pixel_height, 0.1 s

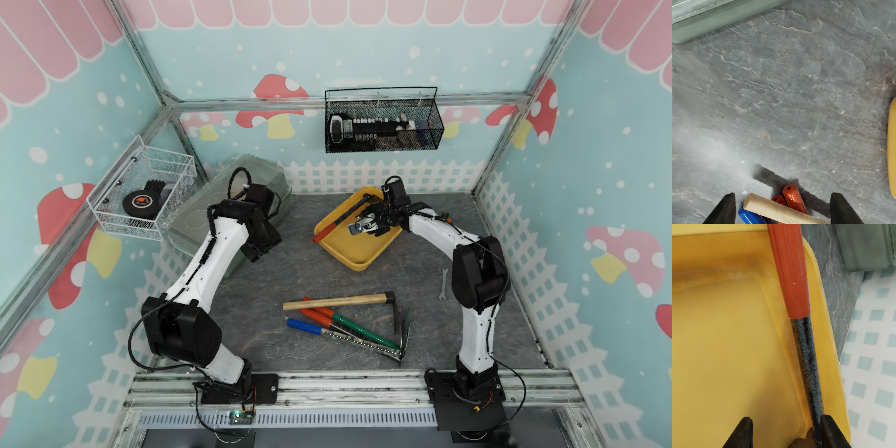R 85 745 601, -59 70 40, -32 -66 68, 36. L -211 679 446, -5 96 26, 75 -13 65, 53. Camera 882, 0 78 62, 100 0 0

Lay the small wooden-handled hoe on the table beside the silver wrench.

R364235124484508493501 L265250202500500500499
